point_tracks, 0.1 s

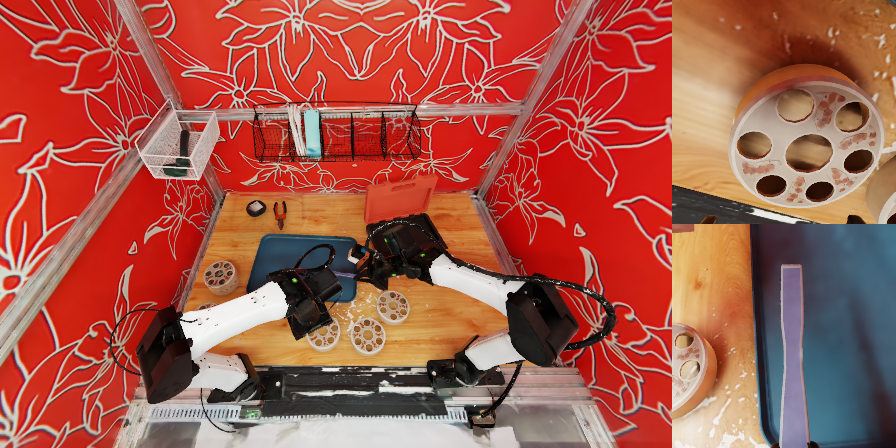R 66 157 817, -75 33 57, 18 -73 66, 12. L -62 290 764, 11 61 78, 90 -40 18, 59. Camera 865, -2 -64 -77
0: (392.6, 266.5, 0.749)
1: (357.2, 280.9, 0.806)
2: (358.5, 271.7, 0.827)
10: (305.5, 311.7, 0.670)
11: (326.5, 320.5, 0.771)
12: (301.0, 333.5, 0.756)

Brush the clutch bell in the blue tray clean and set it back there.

0: (394.8, 263.3, 0.739)
1: (358.9, 276.8, 0.798)
2: (359.3, 270.8, 0.811)
10: (304.5, 313.8, 0.675)
11: (322.5, 323.6, 0.777)
12: (296.4, 336.2, 0.758)
